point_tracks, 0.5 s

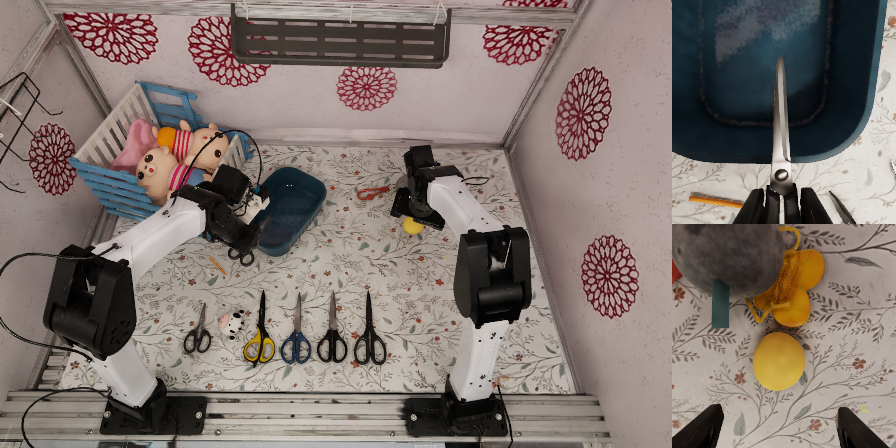R 202 -19 1002, 9 25 96, 94 30 -17, 79. L -202 41 940, 18 32 93, 86 40 -31, 23. Camera 918, 2 -53 -85
0: (423.0, 201.3, 0.886)
1: (398.2, 210.3, 1.010)
2: (436.9, 222.1, 0.994)
10: (226.7, 225.2, 0.828)
11: (256.5, 245.6, 0.933)
12: (241.9, 237.9, 0.946)

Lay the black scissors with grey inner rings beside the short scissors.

0: (423.1, 201.2, 0.886)
1: (398.3, 210.2, 1.010)
2: (437.0, 222.0, 0.994)
10: (192.7, 251.2, 0.786)
11: (221.1, 264.7, 0.898)
12: (213.0, 262.5, 0.902)
